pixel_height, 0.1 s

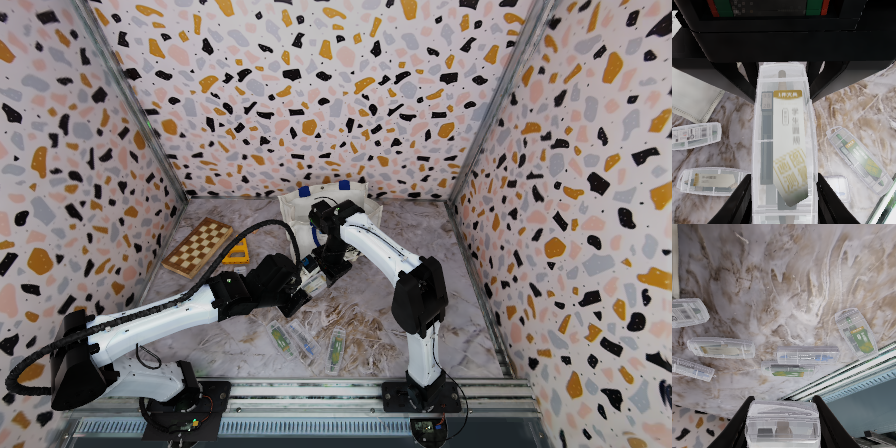R -17 717 413, -22 96 -16, 65 2 -76, 41. L -75 704 362, 48 76 43, 65 2 -76, 41. Camera 884, 1 76 65, 100 -2 0

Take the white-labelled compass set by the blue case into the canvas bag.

R325279167500500500493 L303292182501499500496
